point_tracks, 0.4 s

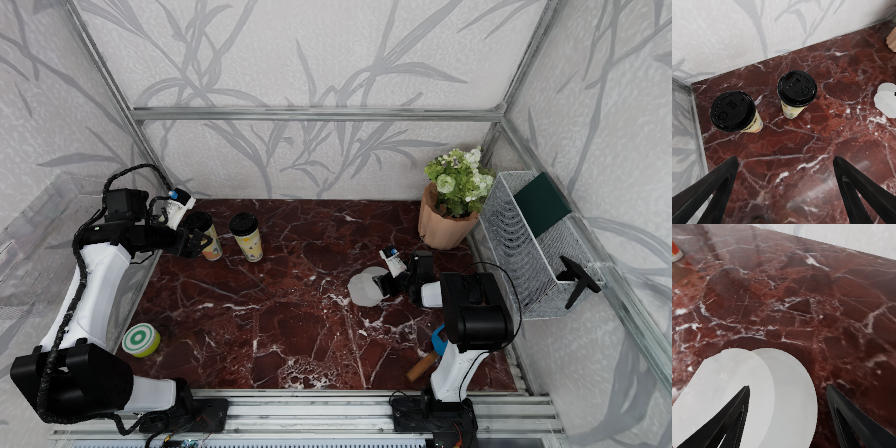R 159 162 994, -46 -9 88, 82 -43 38, 77. L -371 29 793, 30 -1 96, 91 32 -28, 94. Camera 894, 0 -64 -77
0: (409.4, 283.2, 0.888)
1: (373.2, 281.1, 0.975)
2: (395.6, 266.5, 1.012)
10: (153.2, 237.4, 0.678)
11: (210.6, 242.4, 0.777)
12: (176.7, 228.2, 0.808)

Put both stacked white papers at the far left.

0: (408.2, 287.0, 0.902)
1: (373.3, 283.8, 0.992)
2: (396.1, 270.1, 1.027)
10: (153.2, 237.3, 0.678)
11: (210.6, 242.3, 0.777)
12: (176.6, 228.1, 0.808)
